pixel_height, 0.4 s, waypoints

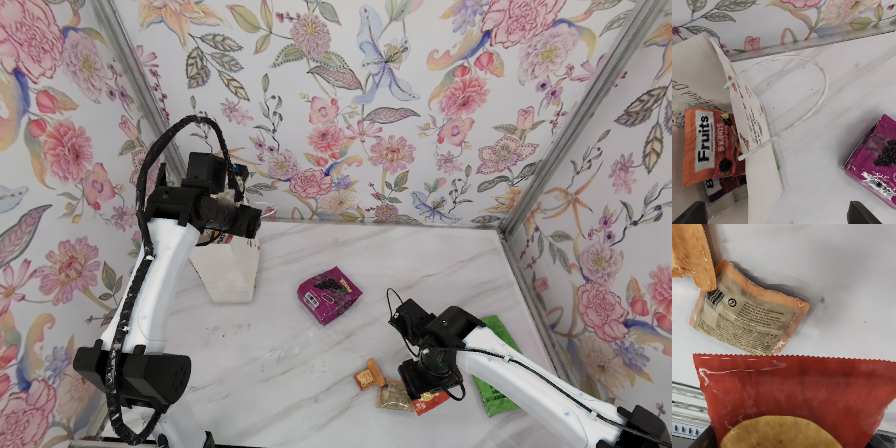R 196 721 198, 3 100 -8, 96 -1 29, 67. L -222 512 499, 9 78 62, 97 7 -23, 79. Camera 834, 0 72 69, 100 0 0

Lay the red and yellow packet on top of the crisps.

R485355115503497504498 L294260195467549518501
